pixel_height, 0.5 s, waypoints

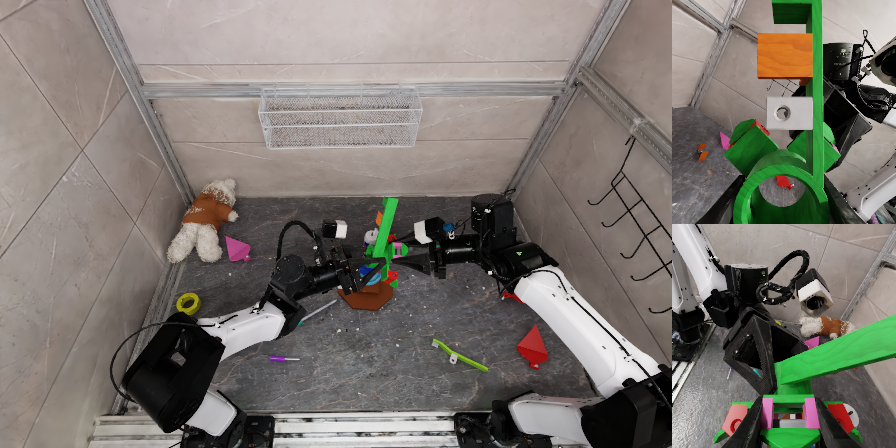R 127 562 395, -96 24 11, 5 -23 97, 34. L 84 595 403, 94 -18 28, 16 -51 -85, 50. Camera 897, 0 77 64, 100 0 0

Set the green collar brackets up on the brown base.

R398252335500500500476 L375258302500500500515
